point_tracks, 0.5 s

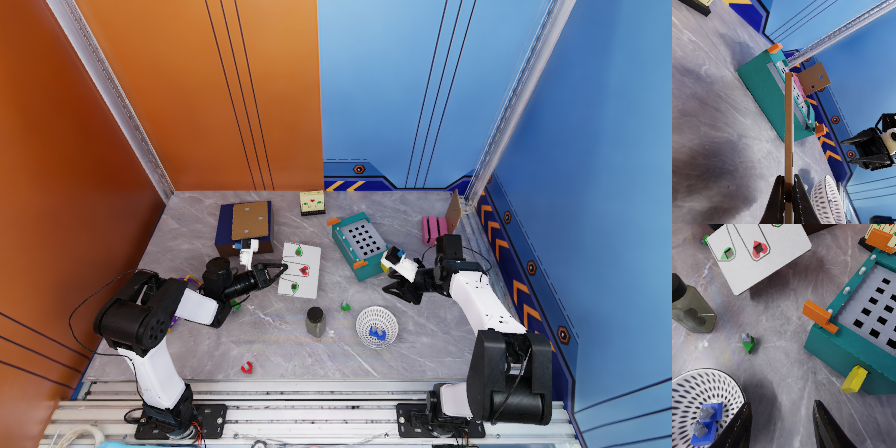R 146 157 850, -69 18 70, 42 -70 58, 43. L -154 127 910, 84 -30 46, 39 -27 -88, 5. Camera 879, 0 -65 -76
0: (430.4, 280.2, 0.765)
1: (386.5, 292.1, 0.831)
2: (393.9, 273.2, 0.868)
10: (242.0, 284.0, 0.855)
11: (283.6, 267.4, 0.899)
12: (281.5, 268.7, 0.921)

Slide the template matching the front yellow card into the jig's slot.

0: (430.4, 280.2, 0.765)
1: (386.4, 292.2, 0.831)
2: (393.9, 273.1, 0.868)
10: (259.4, 287.1, 0.868)
11: (290.6, 258.5, 0.926)
12: (290.1, 261.8, 0.941)
